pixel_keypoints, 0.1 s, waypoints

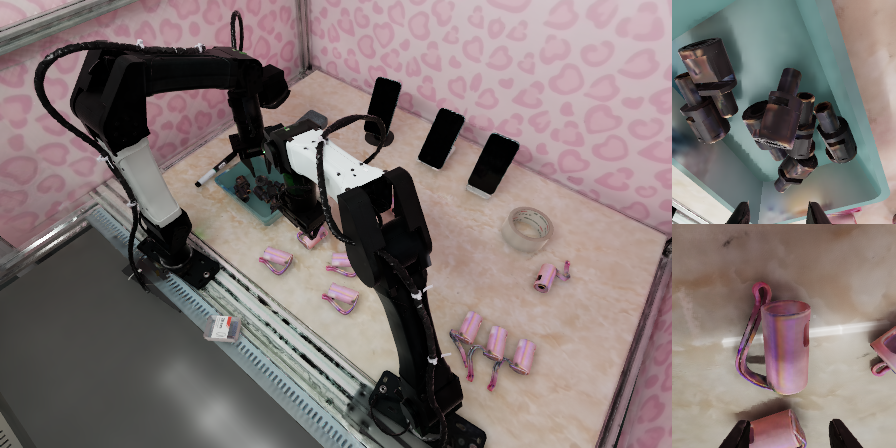R -65 9 802, 1 59 81, 71 57 -42, 40. L -178 -128 873, 5 70 71, 94 -28 21, 28. Camera 733, 0 -58 -81

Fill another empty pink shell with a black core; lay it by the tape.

R469452509464496507481516511 L410352500425418497417421503
